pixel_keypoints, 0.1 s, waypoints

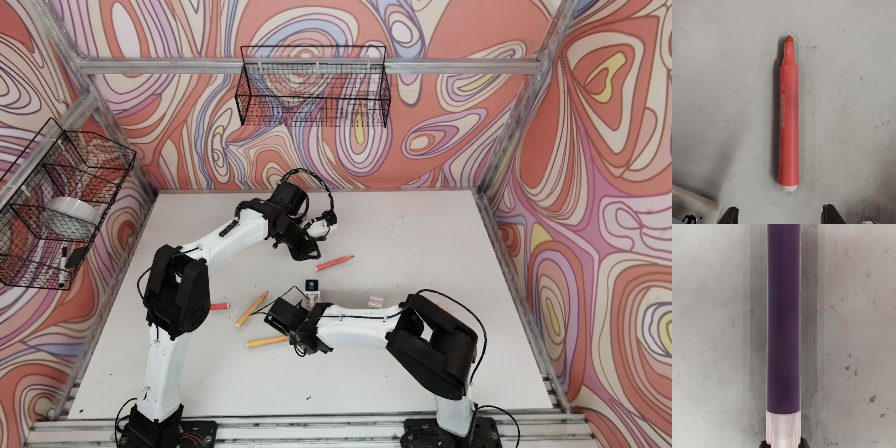R -60 260 888, -5 18 98, 100 0 5, 14. L -60 72 959, 46 41 79, 39 71 -59, 37. Camera 878, 0 -63 -77

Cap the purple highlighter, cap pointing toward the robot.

R477665506477655507485655505 L454515500482554497474527502
